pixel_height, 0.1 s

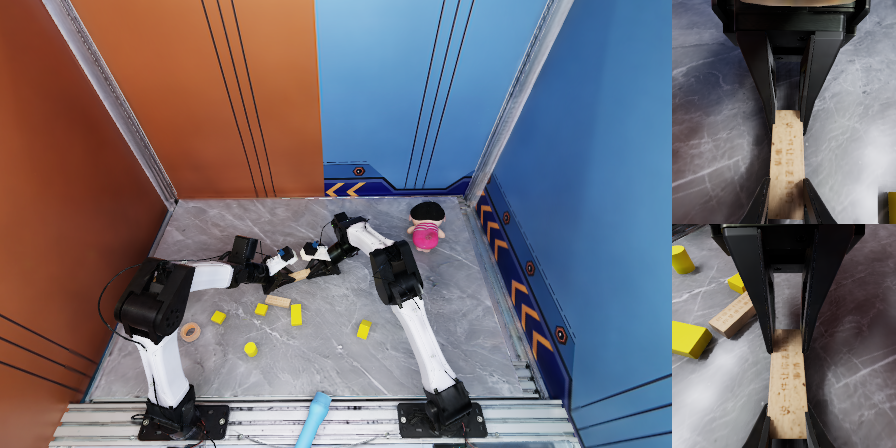R -96 877 537, -80 51 -32, -36 2 93, 23. L -155 865 514, 72 64 27, 36 0 -93, 23. Camera 899, -1 76 65, 100 1 0

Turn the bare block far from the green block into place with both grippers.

R309271031501500501492 L290277034500499501490
